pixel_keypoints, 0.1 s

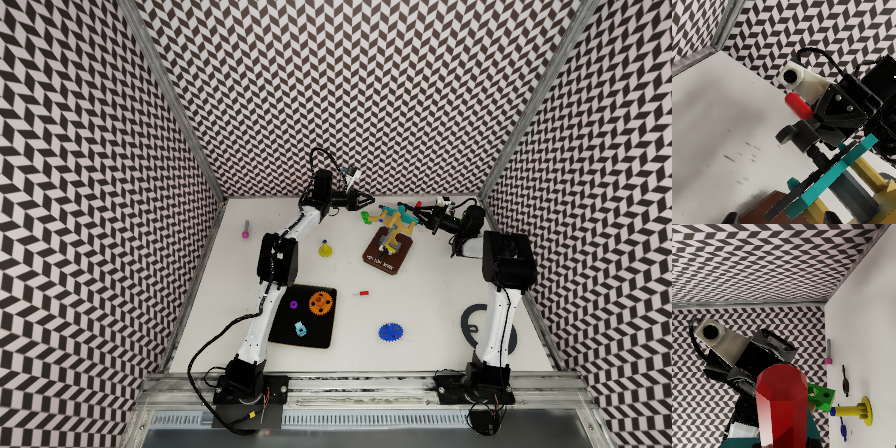R 289 -45 974, -86 -39 32, 0 63 78, 16. L 120 -89 975, 99 -1 16, 15 30 -94, 37. Camera 881, -2 -63 -78

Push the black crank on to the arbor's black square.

R613502500581479507580484495 L500463500536466495531460505
